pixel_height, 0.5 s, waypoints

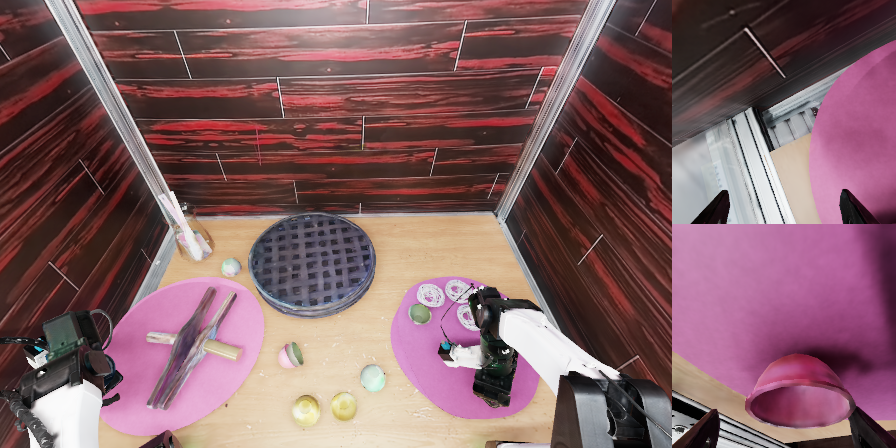R 329 748 237, 24 95 -17, 50 3 87, 82. L -505 636 182, -65 76 1, 39 31 87, 70. Camera 796, -2 71 70, 100 3 0

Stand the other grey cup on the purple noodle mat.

R467364108514486529494 L074400160500500500501
